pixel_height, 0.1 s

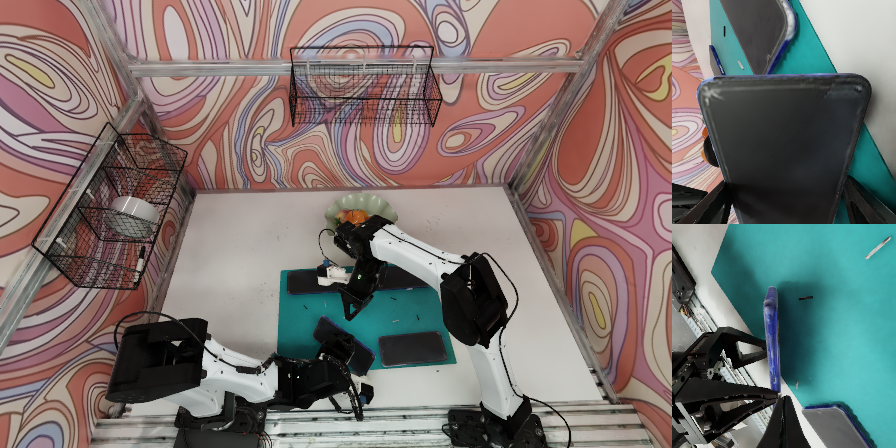R 24 789 342, -29 84 -45, 51 54 67, 1. L 12 844 279, 47 59 66, -37 81 -46, 76. Camera 888, -1 78 62, 100 1 0

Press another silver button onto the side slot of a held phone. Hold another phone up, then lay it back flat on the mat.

R347316102499499503499 L345349045500499497482
